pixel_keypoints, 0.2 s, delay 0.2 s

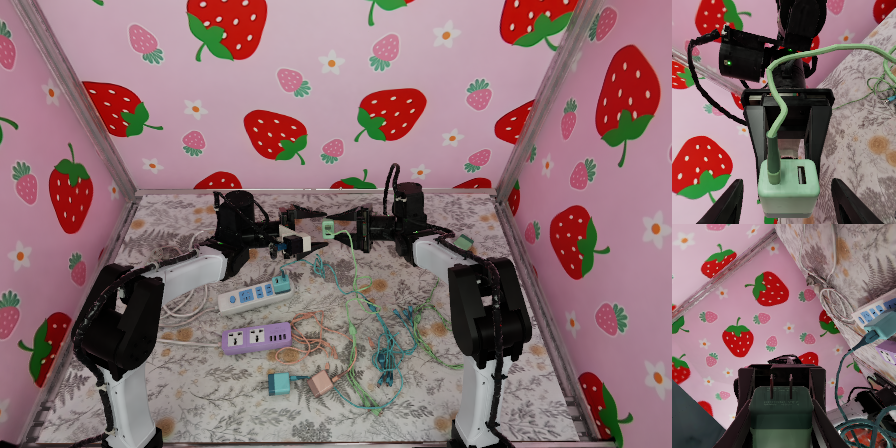R -7 6 888, -98 -2 21, 3 97 23, 39. L -34 13 861, 97 -8 22, 3 97 23, 65. Camera 887, 0 -65 -76

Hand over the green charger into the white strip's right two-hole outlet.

R550506500497497505497510495 L430515499486516492485501509
